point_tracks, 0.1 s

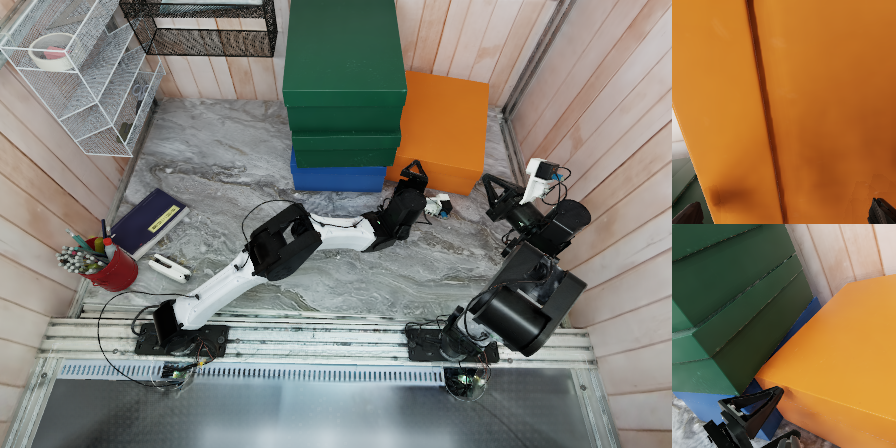R 334 -98 806, -49 -76 43, 78 -17 60, 0. L 200 -127 969, 30 -76 58, -14 56 81, 80. Camera 860, 0 -49 -87
0: (527.2, 220.9, 0.755)
1: (485.8, 180.0, 0.800)
2: (490.7, 179.1, 0.812)
10: (403.1, 209.3, 0.900)
11: (406.3, 187.9, 1.009)
12: (417.8, 162.5, 0.928)

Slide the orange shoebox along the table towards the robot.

0: (527.1, 221.5, 0.751)
1: (486.0, 179.9, 0.796)
2: (491.0, 178.9, 0.807)
10: (405.2, 202.5, 0.894)
11: (410.0, 179.5, 0.999)
12: (419.1, 153.8, 0.915)
